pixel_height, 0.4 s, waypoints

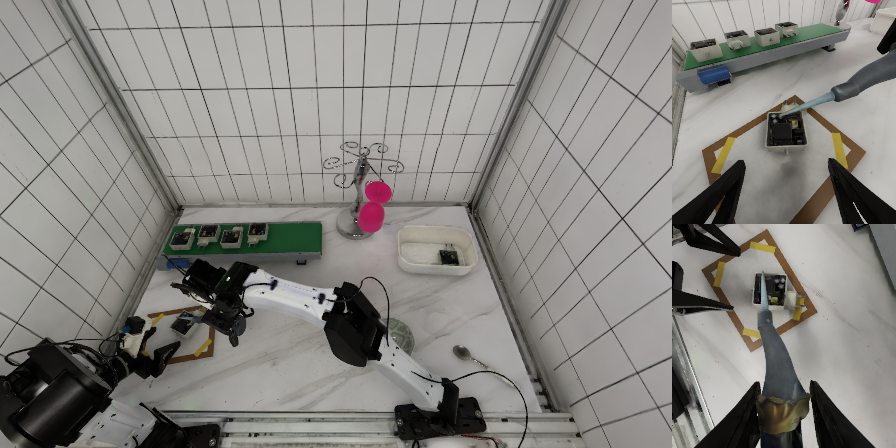R -304 745 364, -41 90 16, 37 0 93, 50. L -472 806 331, 41 48 78, 89 -1 -46, 86. Camera 860, -2 74 67, 100 2 0

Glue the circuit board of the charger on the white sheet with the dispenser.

R228322084498500494480 L163339054500500500501
